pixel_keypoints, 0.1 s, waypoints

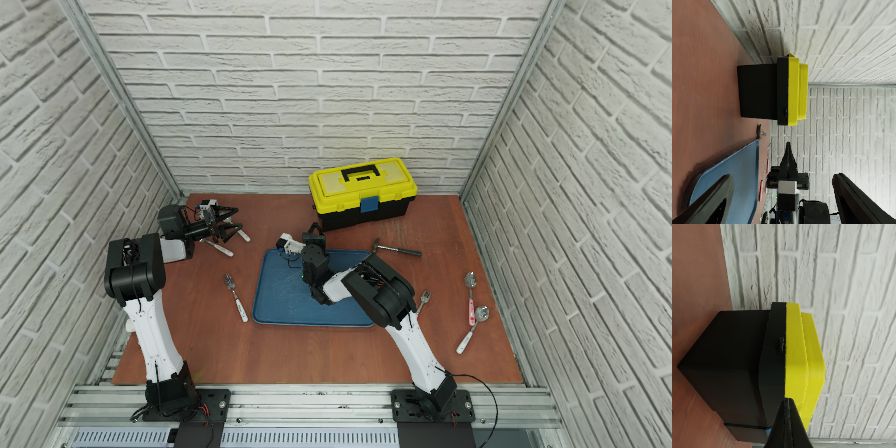R -65 8 968, 0 -78 63, 0 -63 -78, 0. L -326 -16 986, 89 -32 32, 5 -64 -77, 70. Camera 895, 1 -62 -78

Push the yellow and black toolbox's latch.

R476554498478510498478504498 L365507505399475494407505502
